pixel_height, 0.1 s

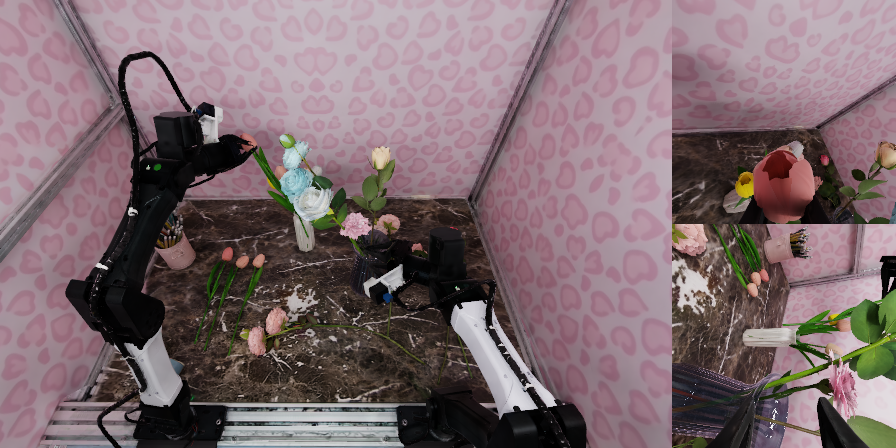R 79 627 425, -80 33 51, -18 -93 33, 46. L -216 474 643, 57 33 75, 75 -58 -31, 22. Camera 885, -1 76 65, 100 1 0

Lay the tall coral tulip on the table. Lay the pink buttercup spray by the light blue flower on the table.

R386243306537476511501 L252175322458496495478
